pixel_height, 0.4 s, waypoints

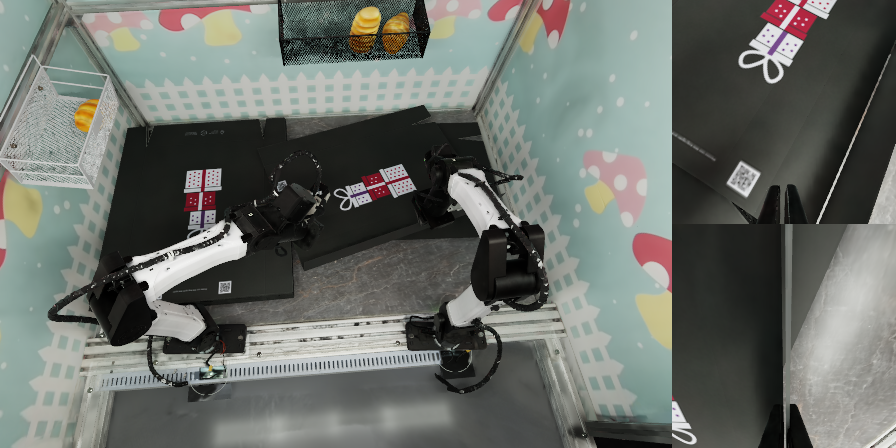R 248 863 451, -7 100 3, 37 5 -93, 2. L -44 806 410, 39 79 47, 77 -1 -63, 0. Camera 965, 1 89 46, 100 -1 0

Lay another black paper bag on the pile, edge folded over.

R430222092486521491498 L336220169508507494501
